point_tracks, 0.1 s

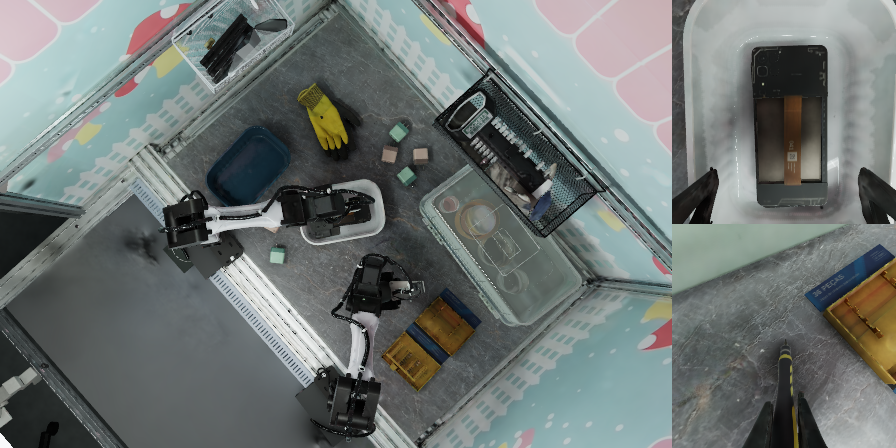R 192 177 1444, 69 -6 72, 16 99 -7, 16. L -11 -35 1427, 39 -2 92, 18 98 -6, 93. Camera 1517, 0 -5 -100
0: (376.9, 293.1, 1.358)
1: (402.7, 280.3, 1.446)
2: (404.8, 292.9, 1.443)
10: (313.6, 211.3, 1.317)
11: (335.8, 231.3, 1.424)
12: (328.6, 191.7, 1.430)

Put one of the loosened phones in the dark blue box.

0: (377.4, 293.3, 1.355)
1: (403.4, 281.2, 1.442)
2: (405.2, 292.5, 1.440)
10: (313.6, 211.3, 1.317)
11: (335.8, 231.4, 1.424)
12: (328.5, 191.7, 1.430)
